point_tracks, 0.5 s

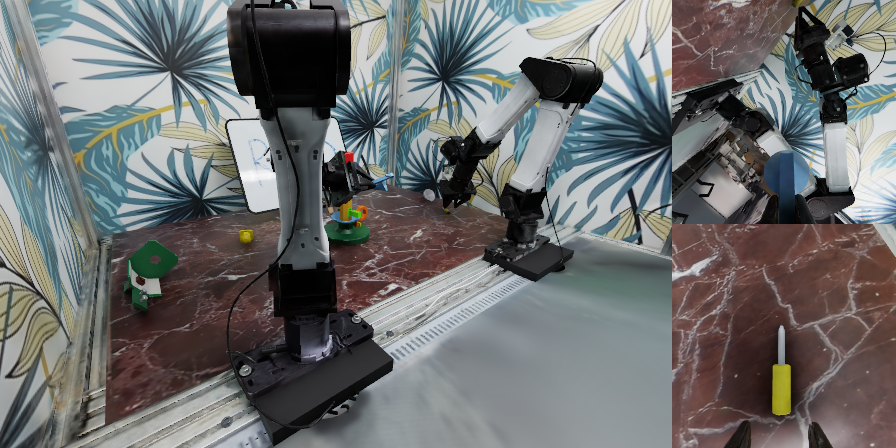R 388 -65 1017, 2 62 78, 100 -6 2, 31. L 75 -90 667, 83 4 55, -18 -92 35, 8. Camera 349, 0 -93 -36
0: (461.1, 178.6, 0.923)
1: (442.9, 205.2, 1.017)
2: (457.8, 204.3, 1.018)
10: (323.5, 176.7, 0.600)
11: (368.3, 178.3, 0.671)
12: (371.1, 189.2, 0.662)

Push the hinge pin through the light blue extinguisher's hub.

0: (459.2, 183.3, 0.937)
1: (441.2, 209.0, 1.031)
2: (456.0, 208.1, 1.032)
10: (323.5, 176.7, 0.600)
11: (368.7, 179.9, 0.670)
12: (370.7, 187.8, 0.663)
